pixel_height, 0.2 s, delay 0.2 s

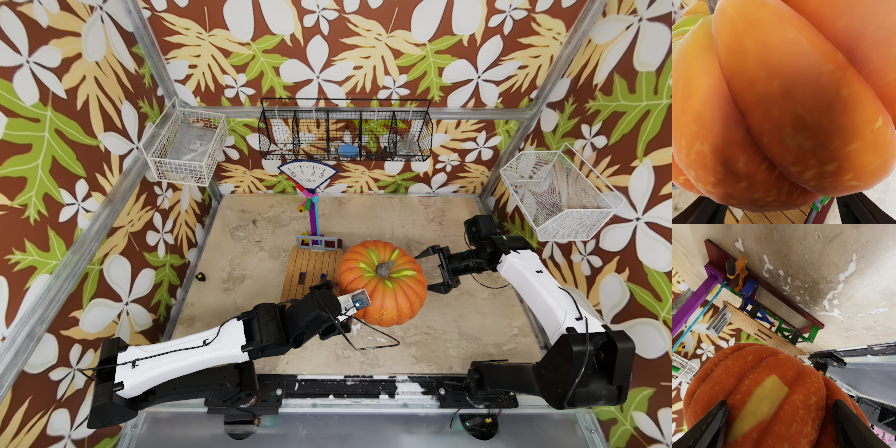R 224 670 369, -78 61 10, 26 47 -84, 75. L 15 657 286, 51 61 61, 39 47 -79, 74. Camera 881, 0 78 63, 100 0 0

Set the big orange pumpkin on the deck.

R393266219503497502501 L318293219503500501501
